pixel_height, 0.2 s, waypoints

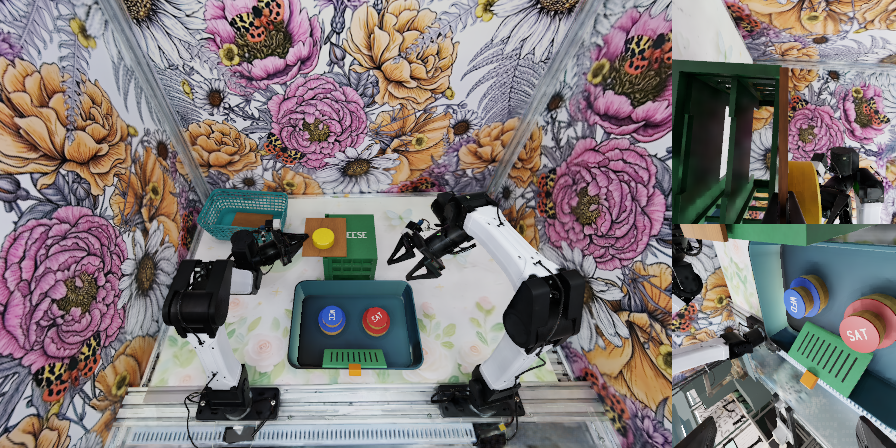R 156 650 393, -75 62 -22, 66 75 -11, 82. L -105 710 538, 87 3 49, 1 -100 5, 5. Camera 886, -1 77 64, 100 2 0

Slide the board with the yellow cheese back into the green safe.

R401268236500500500501 L294234197507503499495
